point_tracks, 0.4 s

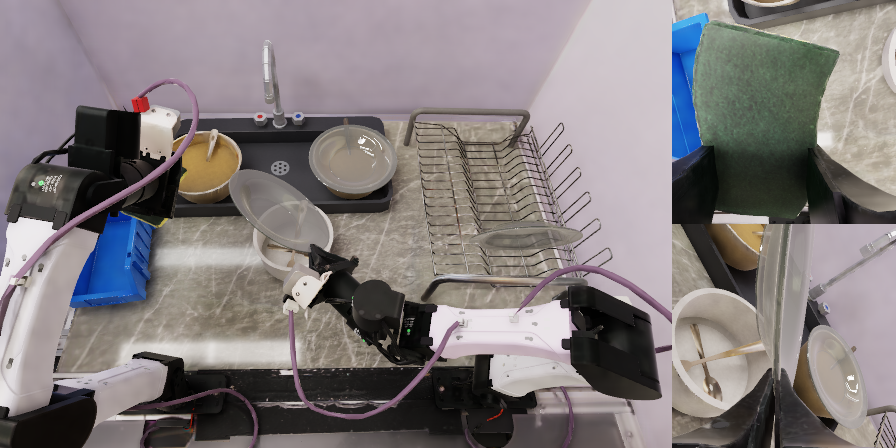R -44 47 710, -70 -60 39, 49 -80 -35, 4. L -303 -50 660, -11 -21 97, 96 23 16, 53. Camera 860, 2 -51 -86
0: (360.1, 295.6, 0.664)
1: (308.3, 255.6, 0.715)
2: (314.8, 245.0, 0.706)
10: (123.4, 205.6, 0.544)
11: (175.2, 199.0, 0.666)
12: (129.9, 188.2, 0.654)

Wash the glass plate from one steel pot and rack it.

0: (356.6, 295.4, 0.650)
1: (301.8, 252.4, 0.688)
2: (310.2, 245.9, 0.697)
10: (161.6, 194.9, 0.535)
11: (206.5, 187.3, 0.654)
12: (175.7, 181.1, 0.650)
